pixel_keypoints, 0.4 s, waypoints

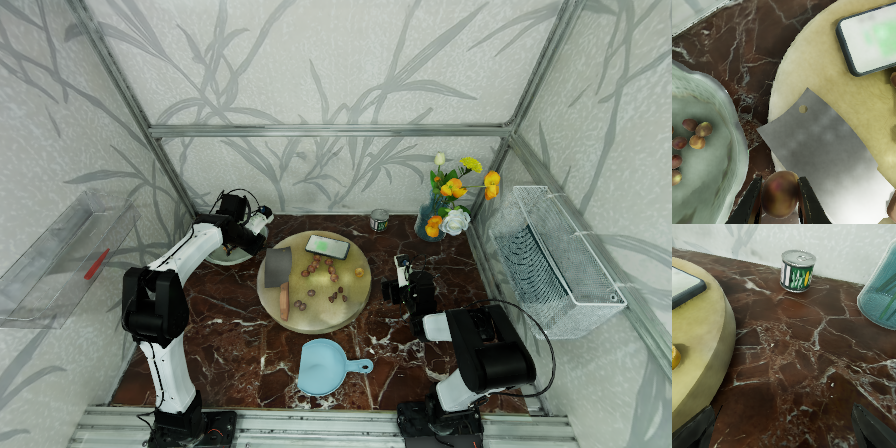R 199 168 931, -14 -33 93, 97 -23 6, 97. L -245 68 954, 28 27 92, 83 42 -37, 25. Camera 888, -2 -66 -75

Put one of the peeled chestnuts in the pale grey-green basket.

R578604474 L389509529415524530408516524
